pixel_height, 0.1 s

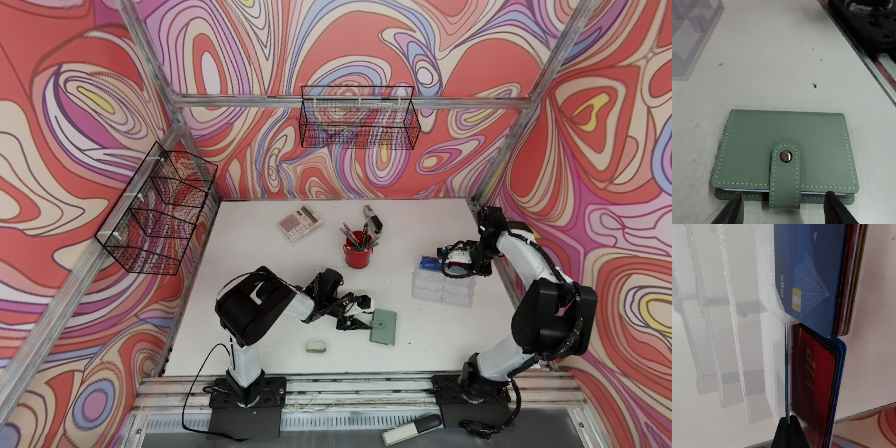R 424 763 447, 4 99 16, 18 -16 97, 1. L 103 848 311, 88 45 -15, -15 -2 -99, 43. Camera 888, 0 77 63, 100 -1 0

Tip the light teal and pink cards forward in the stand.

R472263161500500501499 L368320040500500500499
